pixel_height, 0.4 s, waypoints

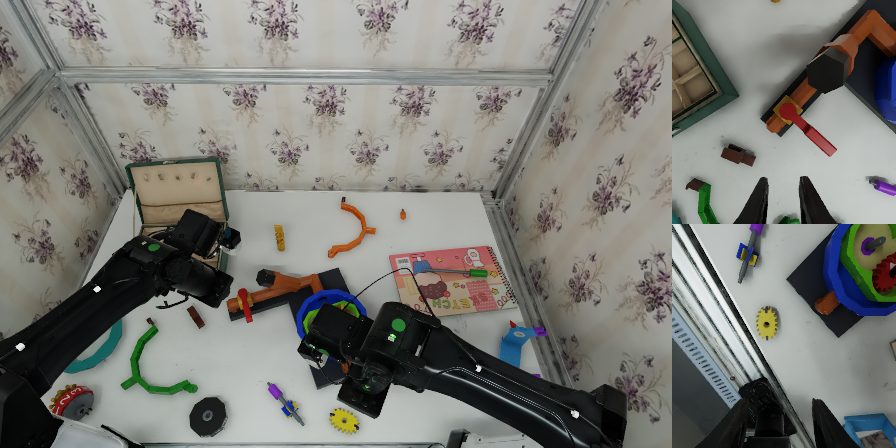R 55 677 218, -6 99 10, 41 -7 91, 46. L -229 710 422, 13 93 34, 90 3 -44, 21. Camera 867, 1 76 65, 100 -2 0

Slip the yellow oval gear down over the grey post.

R343412074483501484500 L220290157500500500499
